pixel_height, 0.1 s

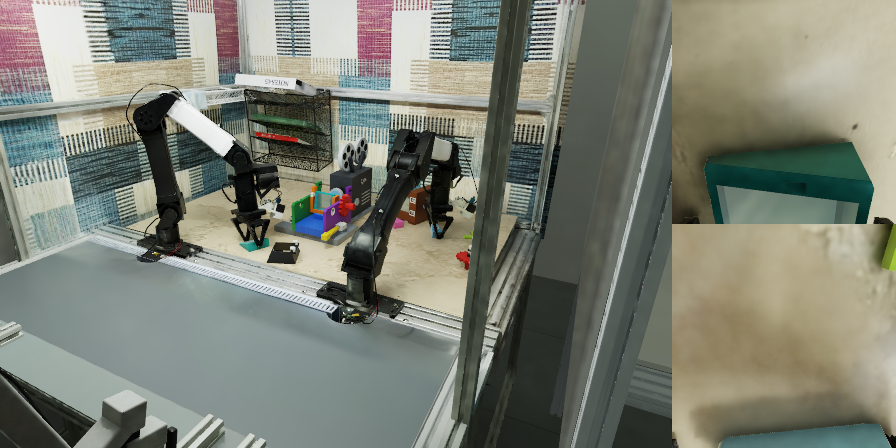R 314 562 1353, -1 100 -2, 0 -2 -100, 92. L -243 554 1255, 10 99 -13, 59 -16 -79, 77. Camera 576, 0 37 93, 100 0 0

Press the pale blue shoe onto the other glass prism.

R436228016502500499501 L253240020500499500497
